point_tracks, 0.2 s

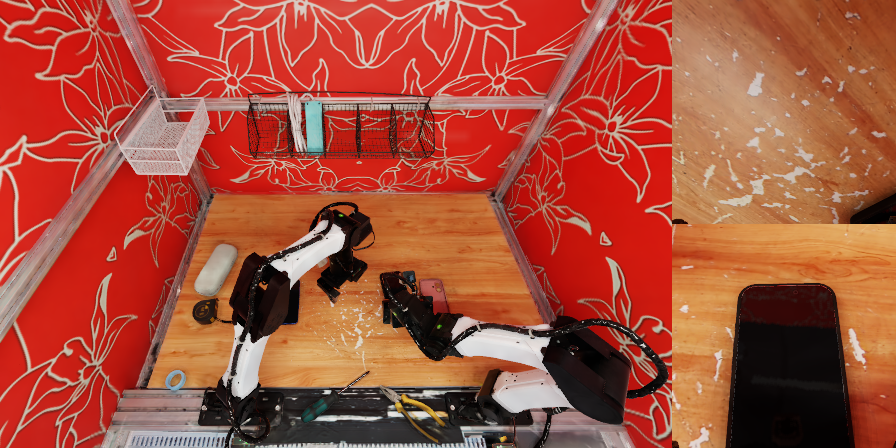R 189 223 885, -8 -16 98, 99 -9 7, 92. L 23 182 865, 7 74 67, 69 -52 50, 88. Camera 879, 0 -64 -77
0: (415.5, 320.6, 0.767)
1: (382.4, 303.3, 0.881)
2: (420.4, 299.1, 0.889)
10: (341.5, 260.2, 0.785)
11: (356.7, 276.8, 0.893)
12: (330.8, 300.9, 0.838)

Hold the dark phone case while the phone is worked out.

0: (415.3, 322.2, 0.770)
1: (382.4, 305.1, 0.885)
2: (420.8, 300.8, 0.892)
10: (342.3, 257.8, 0.773)
11: (359.1, 273.1, 0.881)
12: (333.3, 298.5, 0.830)
